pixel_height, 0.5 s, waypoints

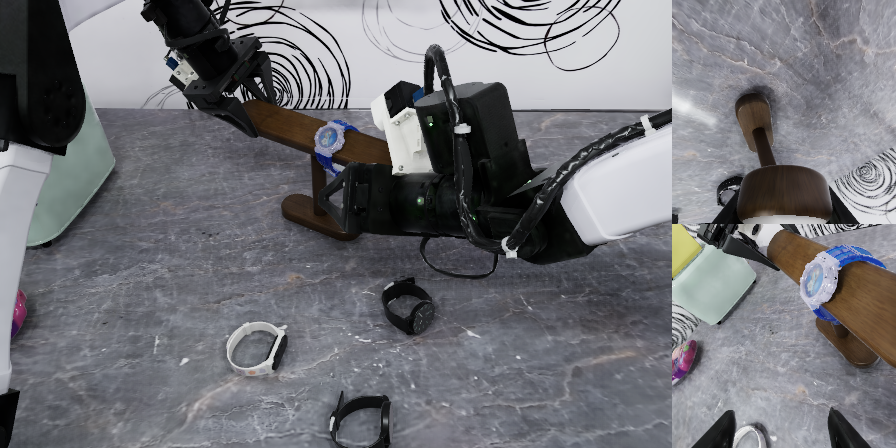R 7 388 492, -64 45 62, 76 46 45, 60. L -111 391 680, 46 88 9, 51 -35 79, 46. Camera 541, -1 65 76, 100 2 0

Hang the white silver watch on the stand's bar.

R326312071532439466510 L259116150500500500494
